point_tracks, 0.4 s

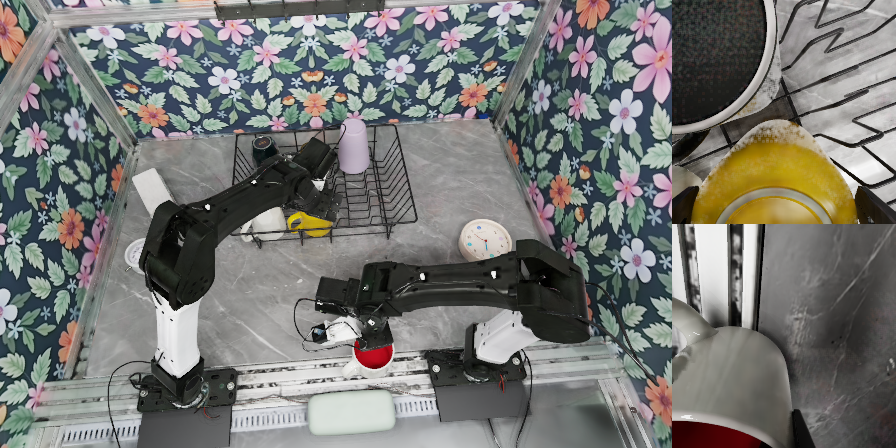R 68 233 821, 1 52 85, -21 -83 51, 8. L -50 -43 943, 14 17 98, 95 27 -18, 95. Camera 885, -2 -53 -85
0: (371.6, 315.4, 0.719)
1: (369.7, 340.0, 0.814)
2: (366.2, 327.0, 0.829)
10: (304.8, 194.6, 0.826)
11: (337.7, 212.6, 0.933)
12: (293.7, 200.5, 0.954)

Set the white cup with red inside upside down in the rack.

0: (367.5, 306.8, 0.707)
1: (356.9, 331.3, 0.803)
2: (354.4, 322.0, 0.813)
10: (298.1, 189.8, 0.775)
11: (336.1, 208.7, 0.878)
12: (289.1, 199.1, 0.903)
